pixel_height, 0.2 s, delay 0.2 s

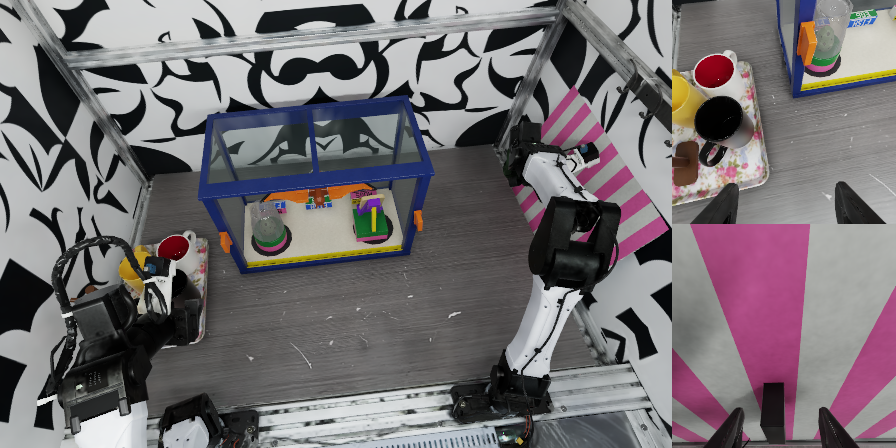R 538 713 575, 85 52 10, 11 1 -99, 50. L -304 647 259, 4 70 71, 100 1 -6, 60. Camera 889, -2 83 56, 100 3 0

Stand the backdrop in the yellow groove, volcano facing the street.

R564189162499499501499 L182304242500500500501
